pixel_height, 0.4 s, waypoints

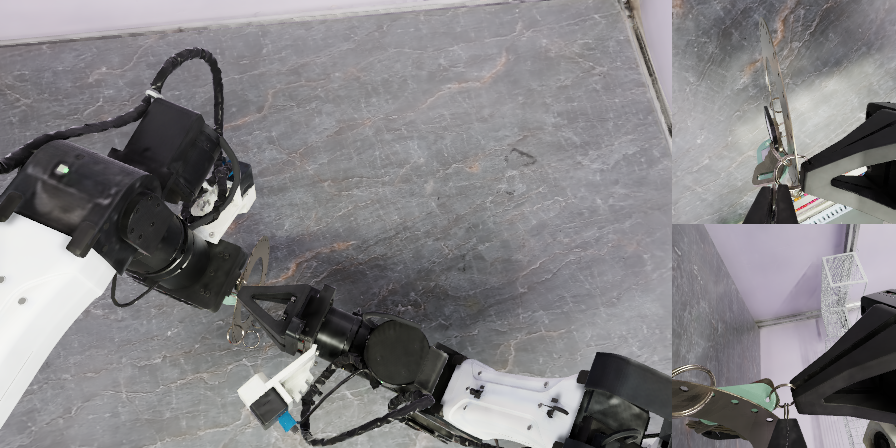R -99 581 114, -91 0 40, 8 -98 18, 2. L -130 562 124, 19 98 -6, 90 -20 -39, 2. Camera 741, 0 94 33, 100 0 0

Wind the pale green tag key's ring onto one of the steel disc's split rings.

R256304148500500500498 L220286180499501500498
